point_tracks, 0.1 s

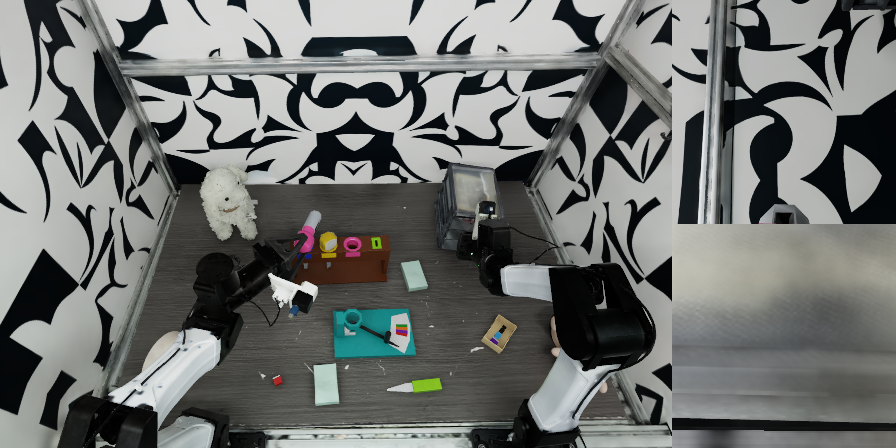R 356 32 999, 10 -32 94, 99 9 -8, 30. L -70 44 766, 75 -51 43, -4 61 79, 40. Camera 889, 0 -63 -78
0: (484.1, 254.2, 0.886)
1: (462.4, 235.4, 1.001)
2: (481.7, 237.3, 0.998)
10: (250.8, 280.3, 0.715)
11: (301.6, 254.0, 0.790)
12: (300.6, 237.3, 0.742)

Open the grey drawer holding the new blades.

0: (483.8, 256.8, 0.883)
1: (467.7, 238.4, 0.997)
2: (475.5, 239.2, 0.996)
10: (250.8, 280.3, 0.715)
11: (301.2, 248.7, 0.774)
12: (300.9, 243.1, 0.758)
